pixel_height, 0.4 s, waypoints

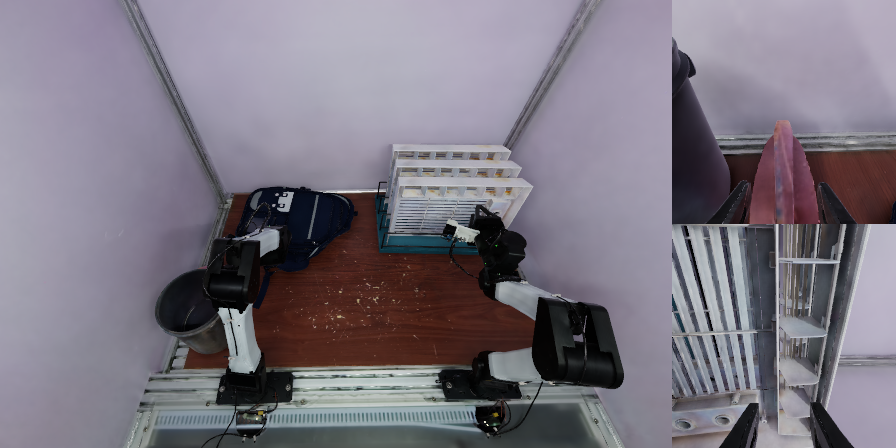R 424 624 545, 5 0 100, 0 -100 0, 33. L -357 743 450, -96 28 3, 3 0 100, 41. Camera 861, -1 78 63, 100 1 0

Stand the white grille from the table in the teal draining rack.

R476214234499498500501 L229262118500500500501
